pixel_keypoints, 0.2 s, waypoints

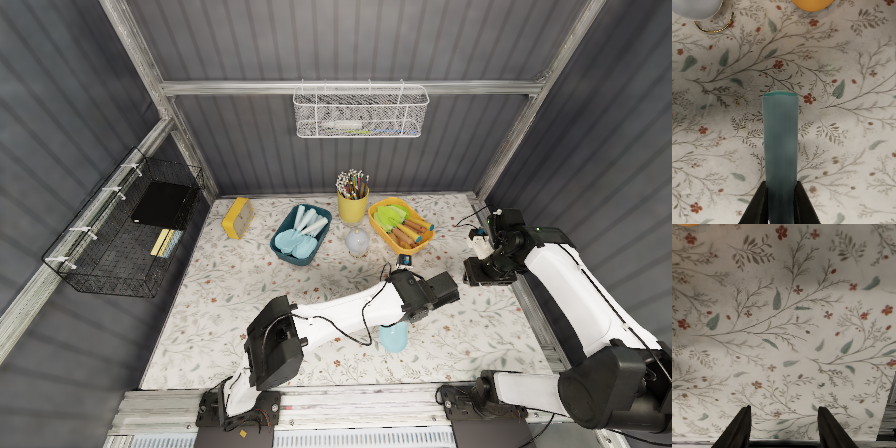R 382 152 699, 0 49 87, 100 -2 1, 50. L 159 206 689, 6 21 98, 98 15 -10, 19. Camera 799, -1 -63 -78

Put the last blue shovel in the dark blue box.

R662560500627583500650582500 L553596503552595502544593500
